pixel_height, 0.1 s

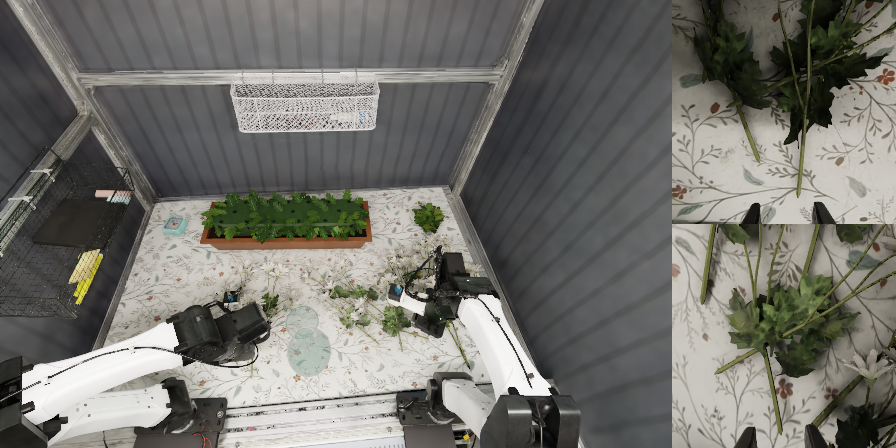R 221 778 313, -23 96 16, 42 -5 91, 23. L -219 770 243, -4 96 28, 99 0 11, 24. Camera 880, 1 78 63, 100 -2 0

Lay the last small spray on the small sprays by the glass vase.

R418322110495500504501 L239347108500500500501
